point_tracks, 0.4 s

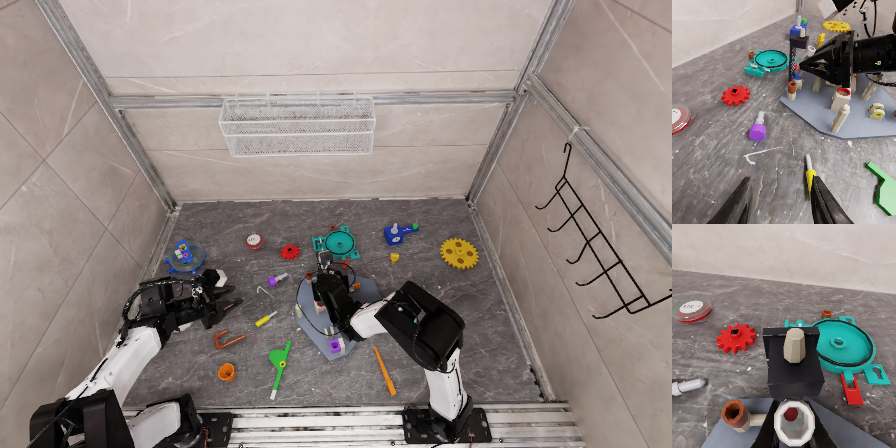R -35 139 950, -25 -48 84, 97 -20 17, 17. L -269 189 832, 72 -15 67, 60 61 -51, 39. Camera 896, -1 -64 -77
0: (334.1, 297.2, 0.849)
1: (318.6, 271.6, 0.947)
2: (330.4, 268.8, 0.953)
10: (186.1, 311.2, 0.751)
11: (238.7, 304.2, 0.816)
12: (228.9, 287.9, 0.847)

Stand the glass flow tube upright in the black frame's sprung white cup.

0: (334.5, 298.6, 0.850)
1: (321.6, 273.0, 0.951)
2: (328.8, 271.3, 0.954)
10: (186.1, 311.1, 0.751)
11: (238.7, 304.3, 0.816)
12: (228.8, 287.8, 0.847)
